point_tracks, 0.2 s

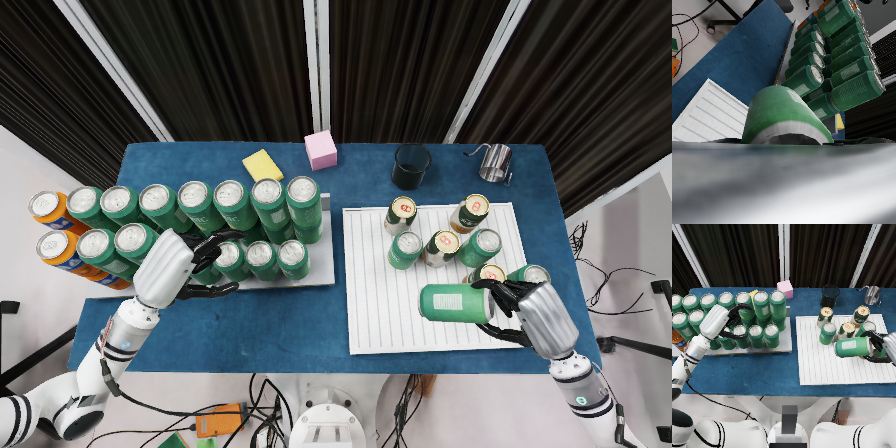R 242 135 609, -87 -1 50, -21 -90 -38, 62, tips -26 85 132, -36 135 143, -42 84 99, -60 84 95, -65 80 62. L -160 61 571, 91 6 40, 26 -86 -44, 89, tips 20 74 139, 30 151 143, 34 83 89, 46 79 72, 62 74 65. Camera 861, 0 -38 -93
0: (562.4, 312.8, 0.549)
1: (480.2, 322.7, 0.624)
2: (477.4, 283.1, 0.593)
3: (-0.026, 0.085, 0.132)
4: (-0.036, 0.135, 0.143)
5: (-0.042, 0.084, 0.099)
6: (-0.060, 0.084, 0.095)
7: (-0.065, 0.080, 0.062)
10: (151.2, 260.3, 0.523)
11: (240.3, 233.0, 0.547)
12: (231.2, 289.0, 0.595)
13: (0.020, 0.074, 0.139)
14: (0.030, 0.151, 0.143)
15: (0.034, 0.083, 0.089)
16: (0.046, 0.079, 0.072)
17: (0.062, 0.074, 0.065)

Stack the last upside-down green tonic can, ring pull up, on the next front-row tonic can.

0: (543.4, 309.4, 0.557)
1: (461.2, 306.6, 0.607)
2: (462.3, 290.0, 0.592)
10: (168.2, 264.5, 0.536)
11: (253.3, 234.2, 0.545)
12: (248.0, 293.3, 0.599)
13: (0.019, 0.075, 0.139)
